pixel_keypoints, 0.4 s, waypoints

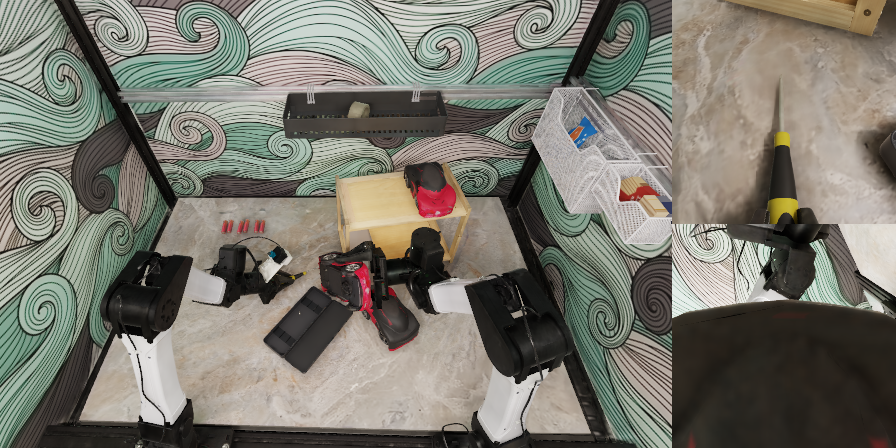R 18 118 769, -99 13 -4, 11 96 26, 84. L -132 154 990, 73 2 68, 51 64 -57, 15. Camera 859, -4 -66 -75

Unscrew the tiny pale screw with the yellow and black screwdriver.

R563570500506552503511609497 L414590504456594497449576506
